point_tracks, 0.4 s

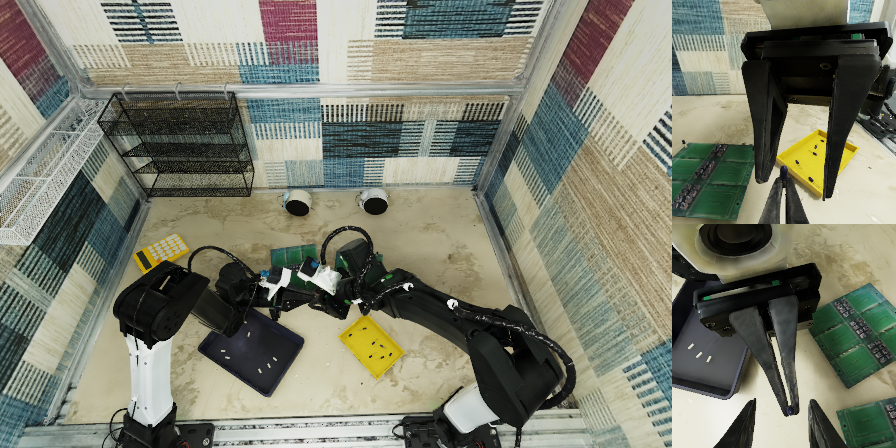R -46 174 836, -71 27 65, 32 -70 63, 37. L -62 177 853, 100 4 -4, -6 77 -64, 3. Camera 884, -1 -63 -77
0: (354.3, 290.3, 0.758)
1: (312.3, 308.1, 0.818)
2: (320.8, 287.9, 0.854)
10: (260.9, 295.4, 0.858)
11: (309.7, 302.0, 0.846)
12: (310.7, 293.5, 0.860)

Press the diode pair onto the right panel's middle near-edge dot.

0: (354.6, 287.4, 0.753)
1: (311.9, 304.1, 0.814)
2: (320.2, 283.7, 0.849)
10: (260.9, 295.4, 0.858)
11: (309.8, 301.5, 0.847)
12: (310.6, 294.0, 0.860)
